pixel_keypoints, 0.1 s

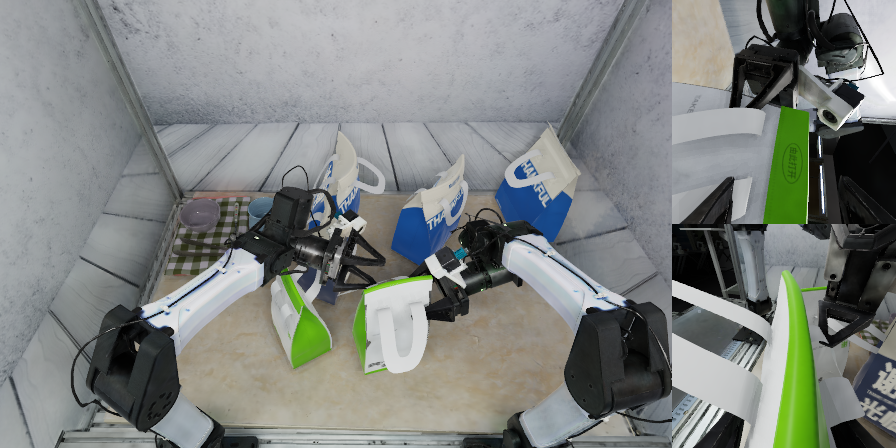R 141 141 695, -94 35 3, -25 -73 64, 62. L 66 86 670, 95 31 -9, 14 -63 -76, 71. Camera 870, -1 -66 -75

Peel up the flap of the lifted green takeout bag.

R635581500579628520571601483 L474539499542552502532589496
